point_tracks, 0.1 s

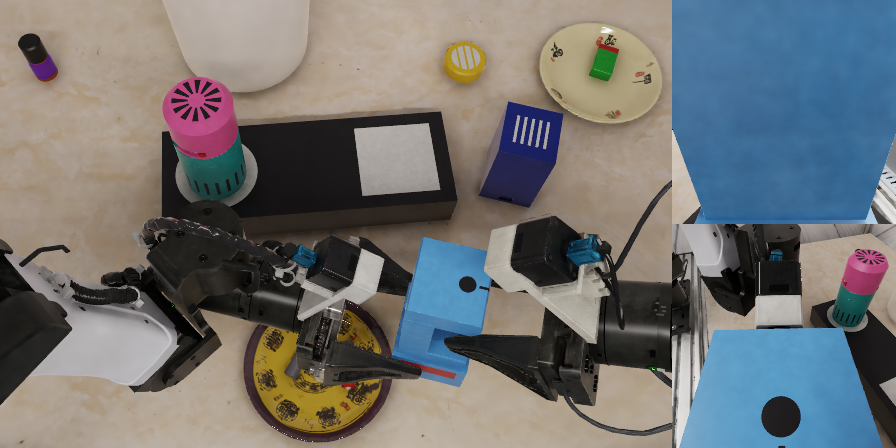R 99 62 522, -87 -2 49, 26 -87 42, 52. L 64 88 599, 97 24 -8, -25 87 -42, 64. Camera 745, 2 -42 -91
0: (650.5, 324.4, 0.463)
1: (462.8, 355.9, 0.507)
2: (480.9, 265.1, 0.538)
10: (274.9, 294.6, 0.609)
11: (402.0, 377.8, 0.582)
12: (422.4, 284.0, 0.617)

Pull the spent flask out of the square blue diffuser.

0: (649.4, 325.0, 0.465)
1: (462.5, 356.1, 0.509)
2: (480.4, 266.6, 0.539)
10: (274.9, 294.9, 0.609)
11: (407.1, 354.4, 0.590)
12: (417.6, 306.0, 0.609)
